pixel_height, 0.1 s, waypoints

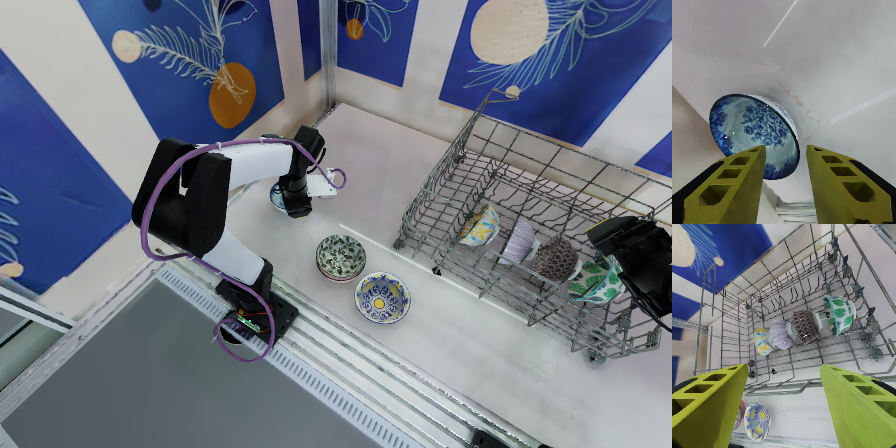R 426 415 235, 22 68 70, 61 46 -65, 70. L -102 638 518, -7 95 30, 27 31 -91, 37. Camera 708, 0 82 58, 100 0 0

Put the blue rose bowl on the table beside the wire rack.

R615255294499500500501 L295209057497500502472
